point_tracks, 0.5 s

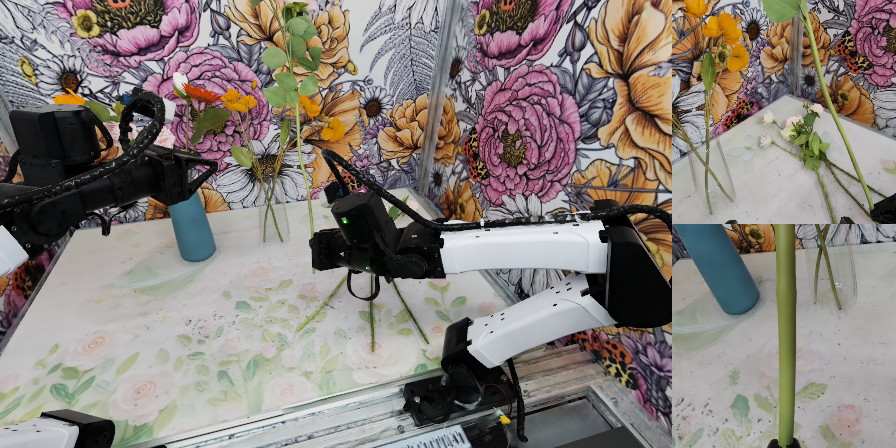R -41 37 681, -59 -7 81, 81 -7 58, 4. L -218 -96 560, 58 -32 75, 81 33 -49, 45. Camera 633, 0 -82 -57
0: (353.8, 251.4, 0.584)
1: (309.8, 243.6, 0.673)
2: (320.4, 242.3, 0.688)
10: (122.8, 180.8, 0.470)
11: (213.3, 169.1, 0.544)
12: (188.2, 159.1, 0.576)

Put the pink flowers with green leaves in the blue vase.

0: (329.1, 241.2, 0.609)
1: (277.0, 226.5, 0.669)
2: (284.5, 224.2, 0.685)
10: (122.8, 180.9, 0.470)
11: (213.4, 169.1, 0.544)
12: (188.2, 159.2, 0.576)
